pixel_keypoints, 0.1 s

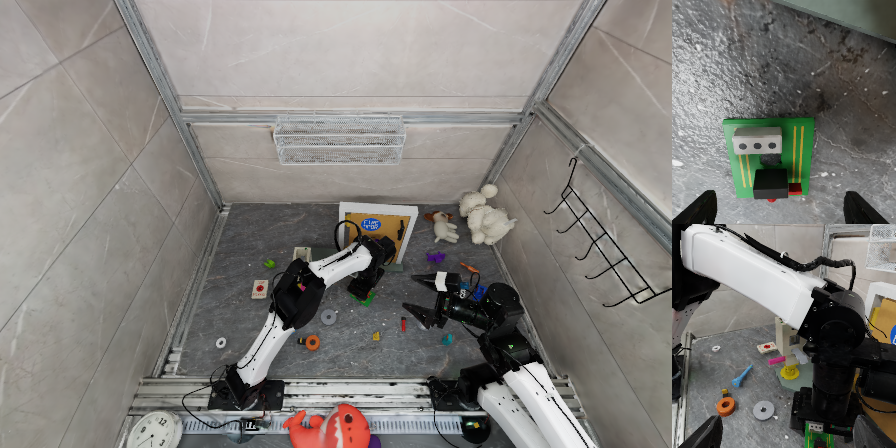R 189 169 672, -90 -27 33, 42 -70 58, 79. L 100 223 933, 3 62 78, 59 -64 49, 76. Camera 901, 0 -64 -77

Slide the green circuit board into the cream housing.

R627629500570630497581575503 L530576521535585521519620513
